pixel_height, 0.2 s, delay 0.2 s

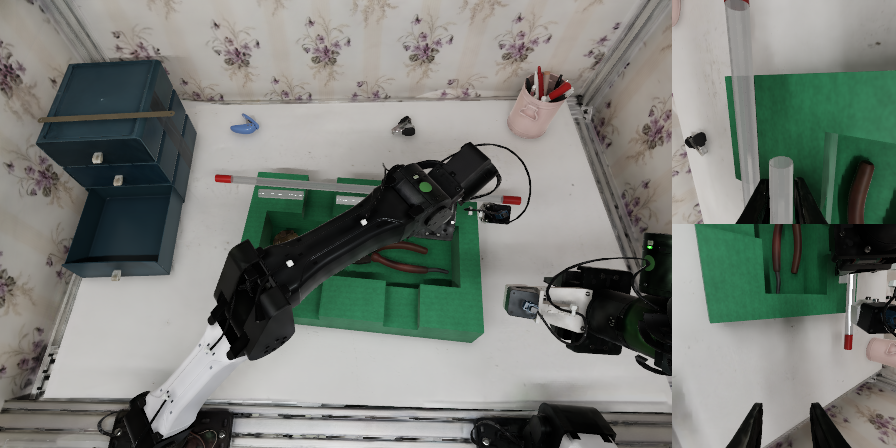R 277 545 172, -19 84 51, 14 -49 86, 32. L 163 644 370, 27 84 46, -11 50 -86, 15. Camera 748, -4 88 47, 100 4 0

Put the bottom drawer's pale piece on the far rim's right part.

R551295204500500500501 L448203115505501494494
